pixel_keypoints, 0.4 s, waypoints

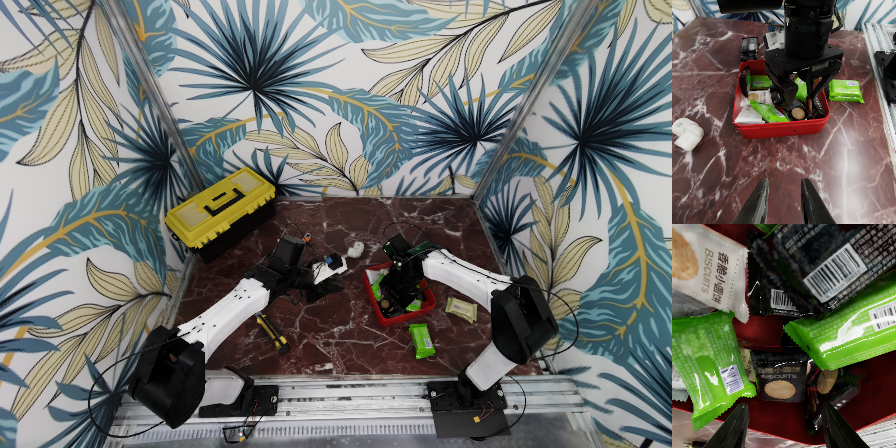R 169 231 875, -21 65 73, 66 65 -38, 51. L 5 168 790, 82 24 53, 18 76 -62, 22. Camera 895, 2 -62 -78

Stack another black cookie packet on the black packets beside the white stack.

R567590533544604529560630532 L464581500503602497500578503
